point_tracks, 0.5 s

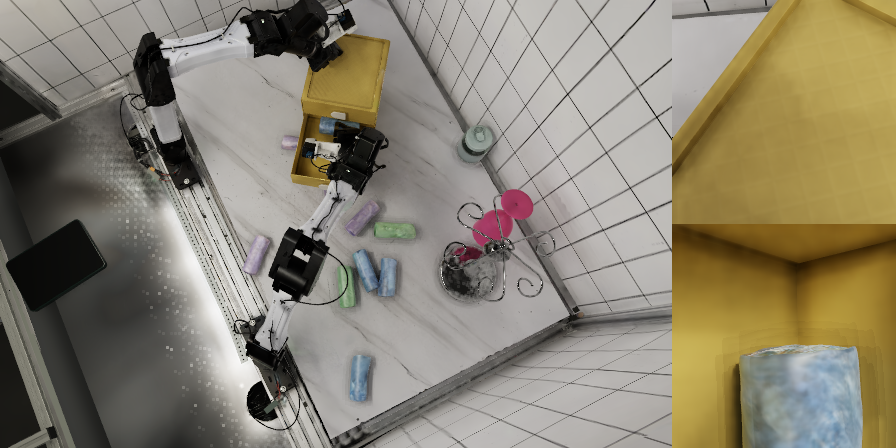R 6 -234 1366, -28 -62 73, 12 -78 -61, 47. L 4 -422 1287, 64 -8 77, 37 90 -21, 0. Camera 1391, 0 -23 -97
0: (352.2, 158.6, 1.278)
1: (336.6, 145.3, 1.386)
2: (339.9, 122.7, 1.345)
10: (304.2, 43.3, 1.195)
11: (339.2, 55.5, 1.284)
12: (336.1, 48.7, 1.289)

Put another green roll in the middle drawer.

0: (344.0, 189.6, 1.154)
1: (330.3, 175.7, 1.268)
2: (340.2, 151.7, 1.235)
10: (304.2, 45.1, 1.200)
11: (337.7, 57.7, 1.293)
12: (334.6, 51.0, 1.297)
